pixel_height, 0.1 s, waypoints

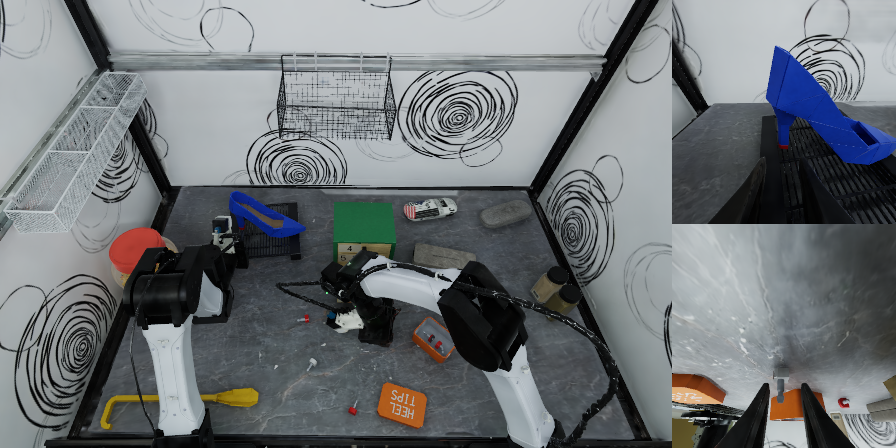R 120 834 367, 33 94 -6, 19 0 98, 33. L -260 791 627, 4 17 99, 100 0 -4, 35. Camera 861, 1 76 64, 100 -1 0

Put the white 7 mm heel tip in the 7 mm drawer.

R384340017499500498501 L235235070499500500501
